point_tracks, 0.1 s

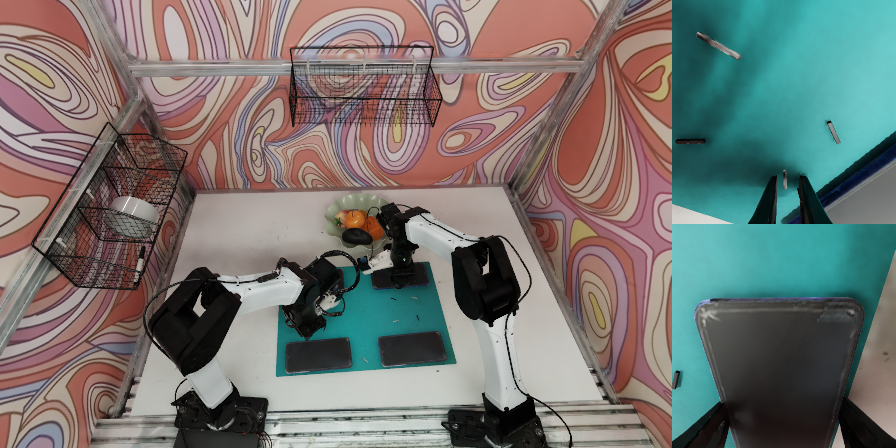R 175 147 993, 2 63 78, -8 -78 62, 76. L -79 275 896, -1 63 77, 65 59 -48, 16. Camera 888, -1 -62 -78
0: (401.8, 251.4, 0.899)
1: (399.7, 289.5, 0.963)
2: (393.3, 260.7, 1.023)
10: (303.0, 308.7, 0.803)
11: (310.1, 333.9, 0.888)
12: (301.9, 323.8, 0.905)

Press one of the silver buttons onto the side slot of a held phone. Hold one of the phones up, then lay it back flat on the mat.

0: (403.3, 247.8, 0.884)
1: (399.9, 283.7, 0.954)
2: (394.7, 260.0, 1.002)
10: (303.0, 308.8, 0.804)
11: (308.3, 331.8, 0.892)
12: (303.7, 326.2, 0.902)
